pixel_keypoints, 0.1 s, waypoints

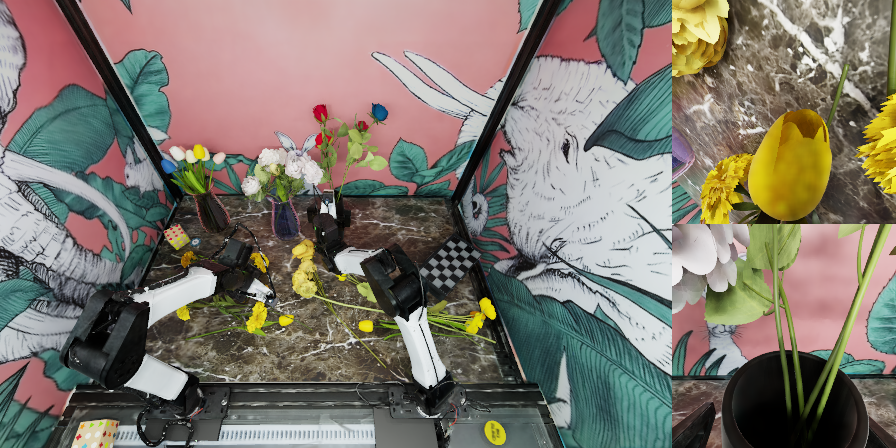R -18 -66 972, 7 -73 68, 100 5 -5, 93. L -248 189 906, 17 29 94, -50 85 -17, 3. Camera 882, 2 -63 -77

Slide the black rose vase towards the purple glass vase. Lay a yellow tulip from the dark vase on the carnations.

R491510500477470501512472500 L406583521424589521426583518
